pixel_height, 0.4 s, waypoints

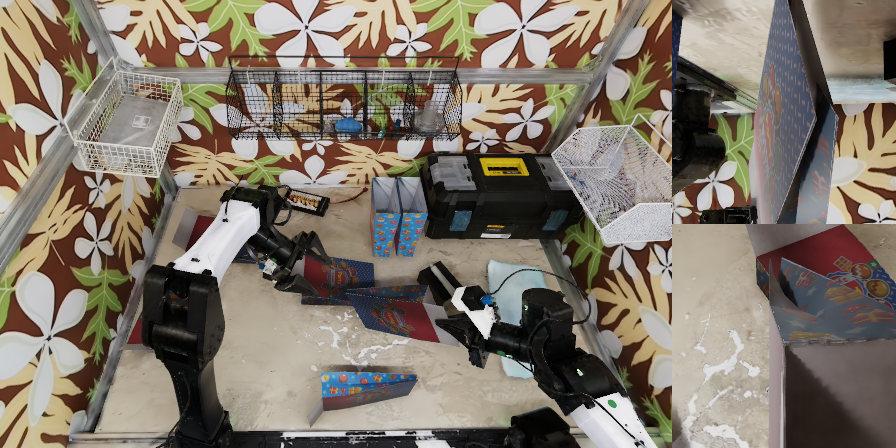R 207 682 301, -78 43 45, 52 5 85, 2. L -31 686 406, 76 59 -27, 30 4 95, 81. Camera 878, 0 78 62, 100 0 0

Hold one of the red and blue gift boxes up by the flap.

R442324203508494503498 L321281193489499498499
